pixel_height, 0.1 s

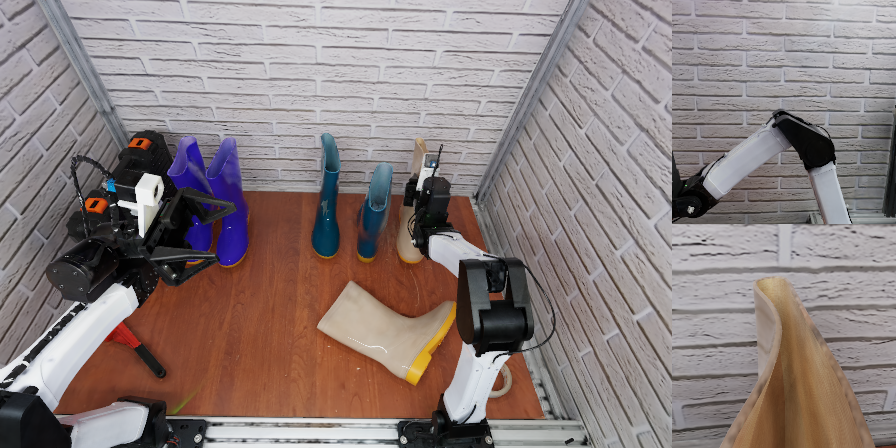R 258 630 689, 12 15 98, 99 -5 -12, 40. L -157 395 309, 97 -23 -5, -6 -4 -100, 93. Camera 868, 3 77 64, 100 -4 0

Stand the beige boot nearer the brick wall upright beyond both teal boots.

R425175248505502500460 L219231473500500500499
